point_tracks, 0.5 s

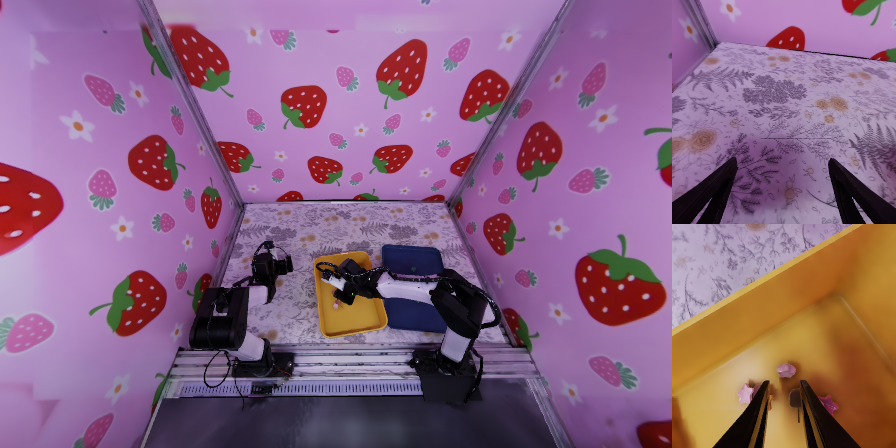R 7 269 874, -49 38 78, 38 -71 59, 32. L -248 145 946, -1 -35 94, 100 -10 -2, 93. Camera 889, 0 -63 -78
0: (354.9, 287.0, 0.780)
1: (335.3, 297.8, 0.858)
2: (340.3, 286.0, 0.889)
10: (271.0, 273.4, 0.834)
11: (291.4, 256.6, 0.945)
12: (265.2, 259.1, 0.947)

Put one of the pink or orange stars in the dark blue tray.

0: (353.2, 286.6, 0.789)
1: (333.8, 297.4, 0.866)
2: (338.7, 285.6, 0.897)
10: (271.0, 273.4, 0.834)
11: (291.4, 256.6, 0.945)
12: (265.2, 259.0, 0.947)
